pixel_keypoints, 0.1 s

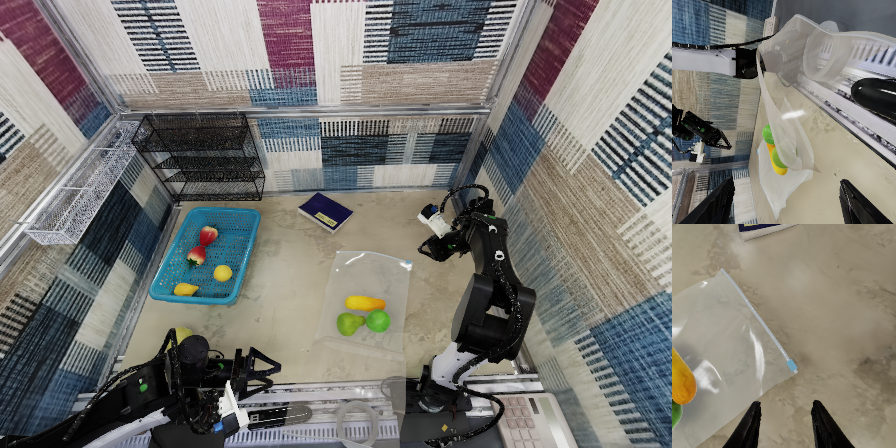R 267 67 866, -44 18 88, 77 -42 48, 36. L -150 346 670, 94 19 30, -33 76 56, 74. Camera 883, -2 -62 -79

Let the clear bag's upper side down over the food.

R622526500582541498596526503 L381721503432738506442707502
